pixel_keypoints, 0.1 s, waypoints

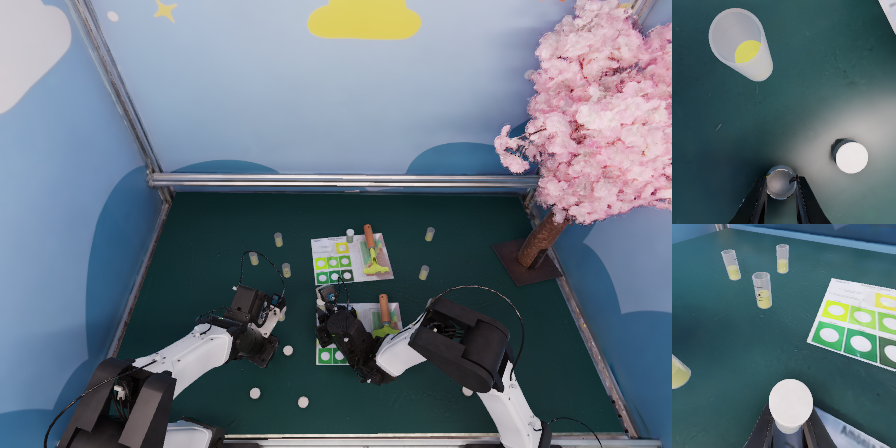R -33 214 967, -45 -34 83, 88 -36 32, 19. L -167 289 905, 16 38 91, 87 38 -31, 22. Camera 895, 1 -65 -76

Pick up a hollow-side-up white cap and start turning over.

R509669501482630502492623498 L411674500434686502425678497
